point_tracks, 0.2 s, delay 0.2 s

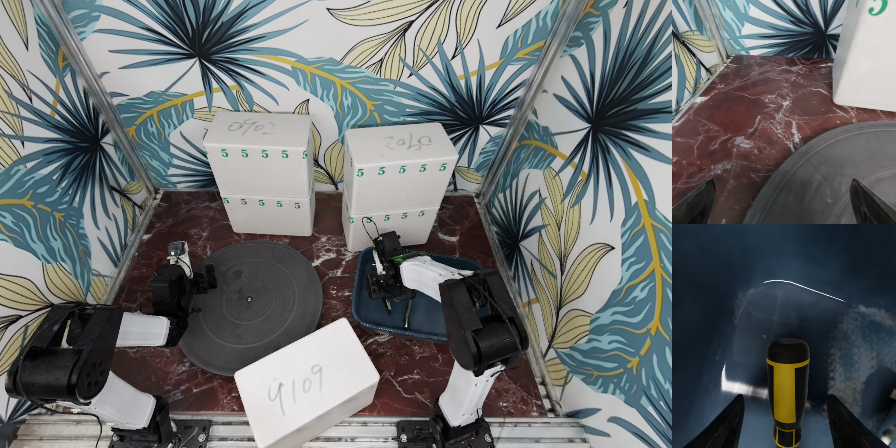R 130 183 956, -8 37 93, 98 -13 13, 63. L -387 111 921, -18 -46 87, 98 -10 15, 94. Camera 877, 2 -63 -78
0: (392.7, 280.4, 0.845)
1: (368.4, 292.2, 0.951)
2: (397.1, 287.4, 0.962)
10: (181.9, 293.8, 0.817)
11: (213.4, 263.0, 0.930)
12: (169.0, 268.0, 0.913)

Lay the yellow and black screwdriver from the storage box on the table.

0: (392.7, 283.7, 0.853)
1: (376.4, 294.2, 0.961)
2: (390.1, 291.8, 0.966)
